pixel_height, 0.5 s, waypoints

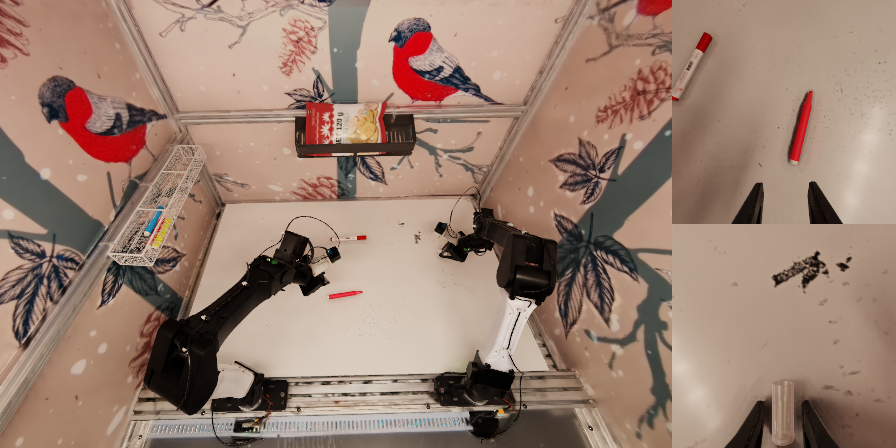R 397 867 572, -42 87 27, 56 1 83, 28. L -48 739 398, 52 80 31, 43 6 -90, 30. Camera 881, -1 77 64, 100 1 0

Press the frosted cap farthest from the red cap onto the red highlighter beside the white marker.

R444252014500500500501 L341287054501529497501
